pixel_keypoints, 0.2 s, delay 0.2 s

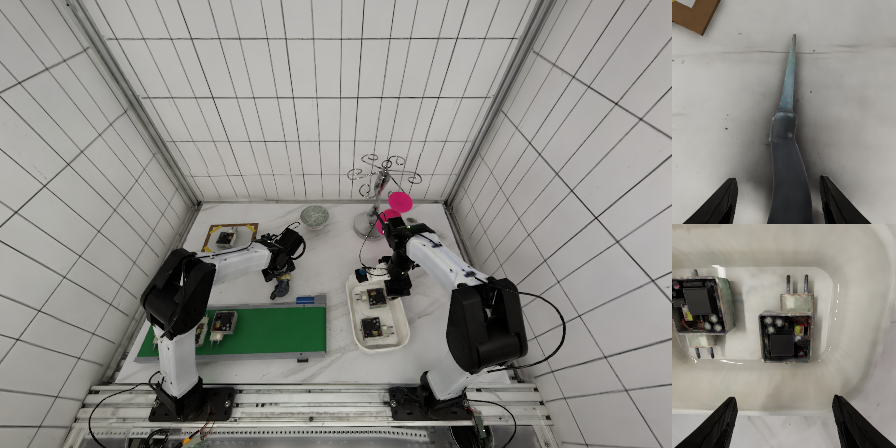R 162 190 755, -10 67 74, -10 -75 66, 73. L -210 162 881, -23 30 93, 88 -34 33, 57. Camera 800, 0 -65 -76

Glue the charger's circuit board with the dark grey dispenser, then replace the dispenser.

R563560500556611504549574496 L443560514451561510435571516
